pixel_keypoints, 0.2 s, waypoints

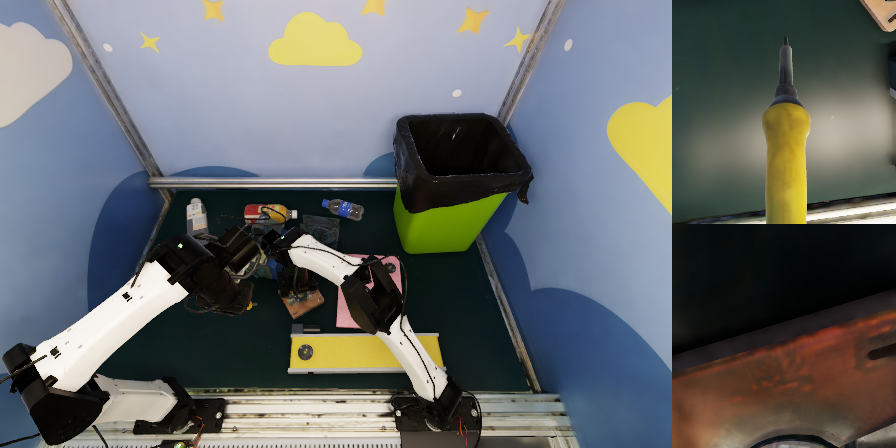R -107 206 926, 0 65 76, 97 -20 16, 57. L -226 186 705, 1 52 85, 99 14 -10, 14. Camera 879, 1 -64 -77

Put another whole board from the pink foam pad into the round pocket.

R461564480451601482479591483 L384596500405623501397621499
